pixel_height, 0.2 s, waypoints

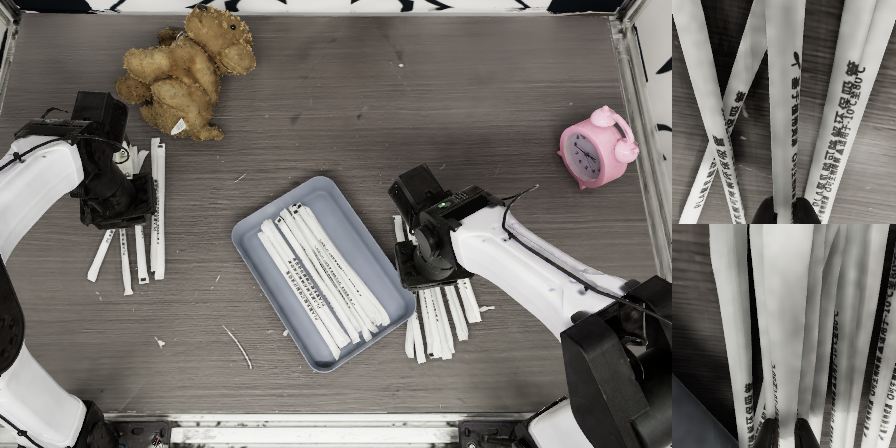R 138 815 192, 0 100 -2, 99 0 15, 8. L -314 813 282, 0 100 -4, 98 1 19, 7. Camera 843, 0 95 32, 100 0 0

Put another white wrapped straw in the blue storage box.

R426275033500500501497 L134211067502498500499
